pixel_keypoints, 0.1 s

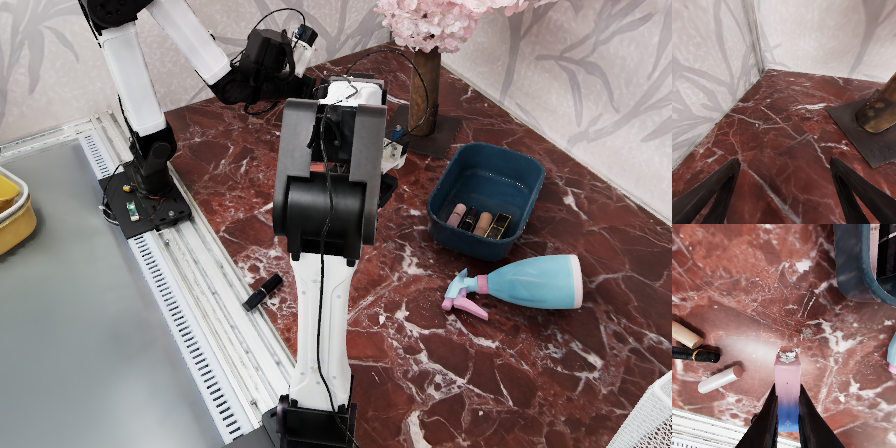R 43 -15 924, 10 59 80, 79 44 -43, 19. L -41 -292 1187, 58 -23 78, 77 48 -43, 93. Camera 738, 0 -70 -72

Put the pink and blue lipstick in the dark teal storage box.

R546397504543471499554477508 L443294500501306500461276500
